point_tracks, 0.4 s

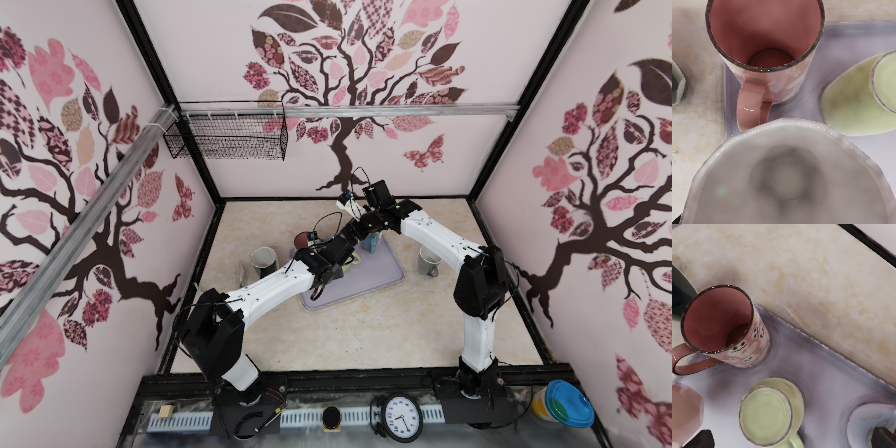R 40 14 895, -58 20 79, 57 -58 57, 93. L -55 143 853, -12 11 99, 96 -22 14, 82. Camera 877, 0 -64 -76
0: (373.3, 220.4, 0.800)
1: (338.5, 238.6, 0.862)
2: (357.2, 218.4, 0.927)
10: (321.1, 271.9, 0.734)
11: (334.2, 265.4, 0.860)
12: (302.6, 273.4, 0.846)

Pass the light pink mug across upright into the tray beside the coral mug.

0: (364.7, 231.3, 0.817)
1: (334.9, 253.5, 0.881)
2: (350.6, 229.8, 0.945)
10: (321.4, 280.1, 0.762)
11: (330.1, 273.8, 0.887)
12: (305.0, 279.6, 0.872)
